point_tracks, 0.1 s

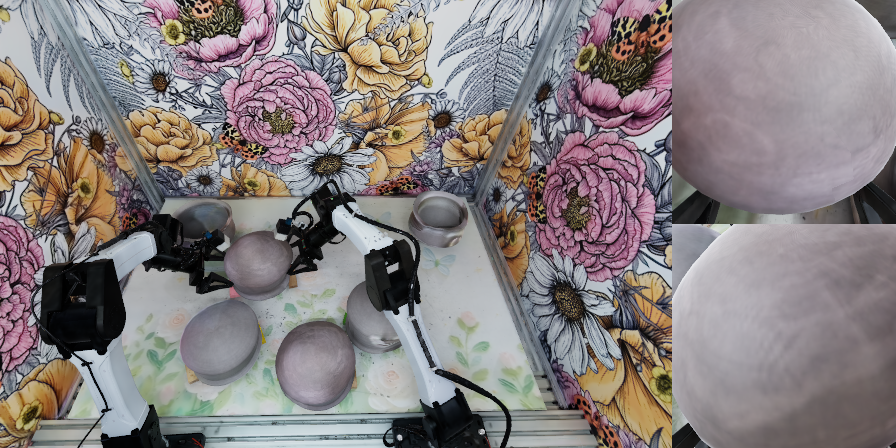R -129 96 936, -76 59 28, -24 -65 72, 93. L -295 125 906, 76 29 57, 28 65 -71, 93. Camera 862, 0 -66 -75
0: (321.6, 233.5, 0.902)
1: (292.7, 274.0, 0.895)
2: (286.8, 244.5, 0.977)
10: (181.2, 259.9, 0.837)
11: (228.0, 286.6, 0.866)
12: (225.9, 255.2, 0.946)

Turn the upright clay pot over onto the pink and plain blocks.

0: (314.3, 232.4, 0.894)
1: (283.4, 272.4, 0.881)
2: (275.3, 241.1, 0.955)
10: (189.3, 259.9, 0.854)
11: (236.0, 284.6, 0.873)
12: (236.0, 251.8, 0.951)
